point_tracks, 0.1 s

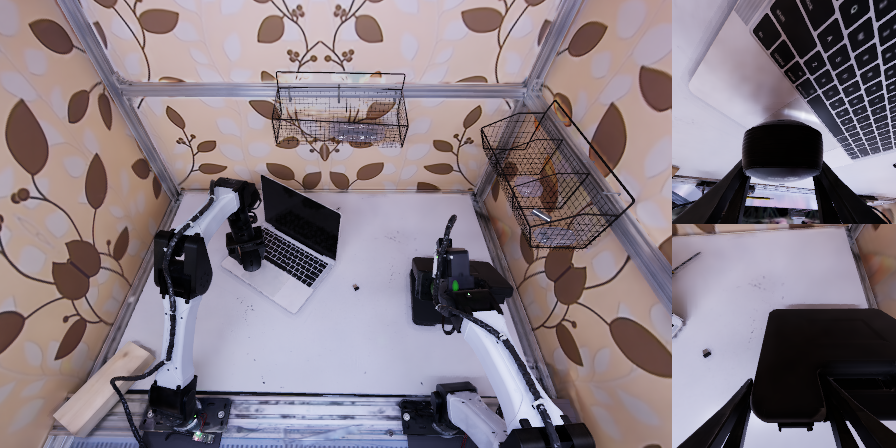R 252 147 832, 7 -1 100, 100 7 -7, 66. L -255 103 973, 6 78 62, 96 -22 18, 57. Camera 888, -1 -63 -77
0: (447.1, 291.4, 0.712)
1: (417.2, 279.9, 0.835)
2: (451.2, 282.5, 0.829)
10: (241.3, 227.2, 0.898)
11: (263.9, 255.1, 0.979)
12: (238.2, 261.2, 0.966)

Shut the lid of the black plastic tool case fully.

0: (442.9, 314.0, 0.722)
1: (416.3, 290.2, 0.842)
2: (448.1, 293.2, 0.836)
10: (241.3, 227.1, 0.898)
11: (257.2, 256.6, 0.976)
12: (245.1, 259.5, 0.969)
